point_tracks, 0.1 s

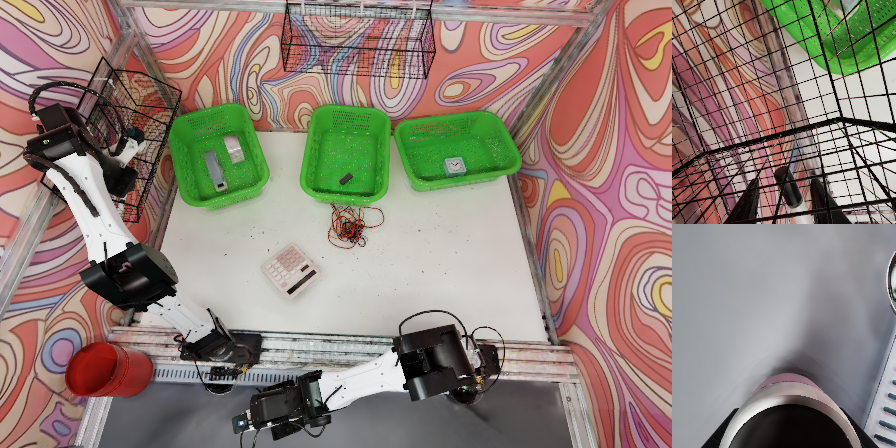R -150 449 820, -48 54 69, -33 -84 43, 60. L -493 -95 803, -19 13 97, 89 45 11, 32. Camera 963, 1 -46 -89
0: (292.4, 404.4, 0.737)
1: (276.8, 431.8, 0.803)
2: (268.5, 395.6, 0.837)
10: (98.4, 168.5, 0.686)
11: (134.2, 188.3, 0.806)
12: (112.7, 177.8, 0.800)

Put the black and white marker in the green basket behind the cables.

0: (292.4, 404.4, 0.737)
1: (274.6, 422.1, 0.812)
2: (270.6, 404.7, 0.828)
10: (99.1, 168.9, 0.693)
11: (133.5, 189.6, 0.812)
12: (112.5, 179.4, 0.806)
